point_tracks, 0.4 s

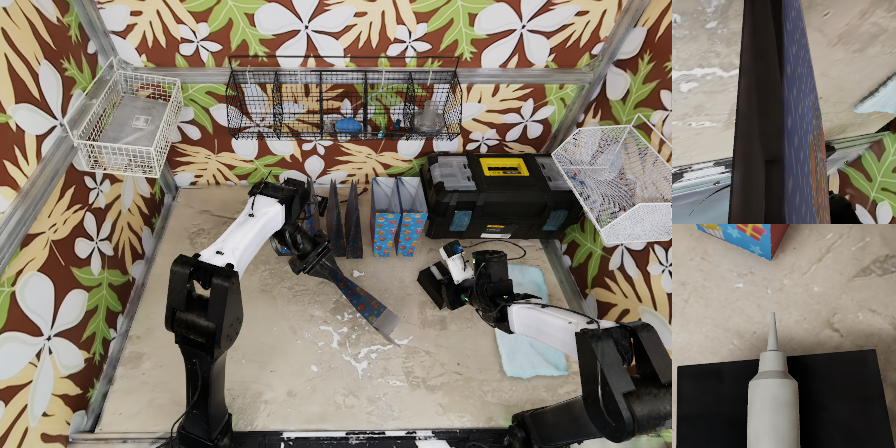R 270 144 933, -29 -6 96, 92 -30 26, 17. L -2 110 819, 66 65 37, 70 -72 2, 22. Camera 878, 0 -62 -78
0: (475.6, 293.6, 0.818)
1: (438.3, 284.7, 0.928)
2: (450.7, 279.6, 0.938)
10: (296.3, 239.6, 0.775)
11: (341.6, 267.7, 0.820)
12: (328.2, 281.5, 0.819)

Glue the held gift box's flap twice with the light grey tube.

0: (480.0, 288.8, 0.794)
1: (441.6, 280.0, 0.904)
2: (452.1, 275.2, 0.912)
10: (296.3, 239.6, 0.775)
11: (341.1, 268.2, 0.820)
12: (328.6, 281.1, 0.819)
